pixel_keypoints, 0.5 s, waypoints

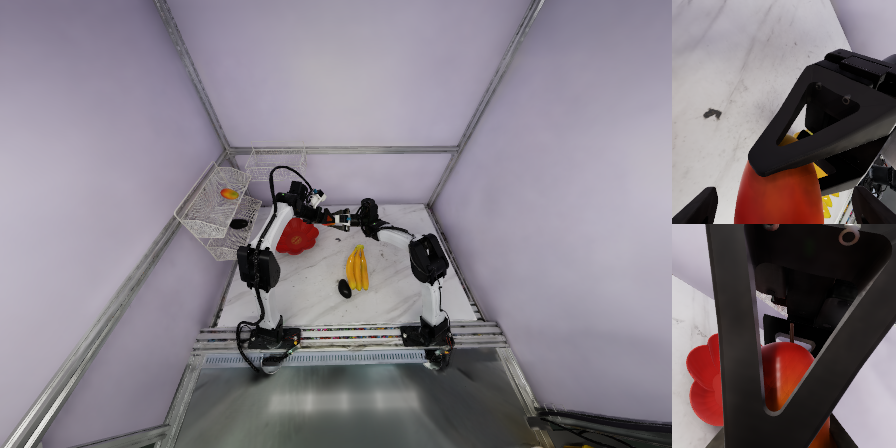R -28 -16 853, -99 0 14, 1 -100 3, 45. L -41 -15 835, 72 28 63, 66 0 -75, 80. Camera 872, 0 -64 -77

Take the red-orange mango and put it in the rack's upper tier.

R520495498494498501494492499 L469483501492495538489495466
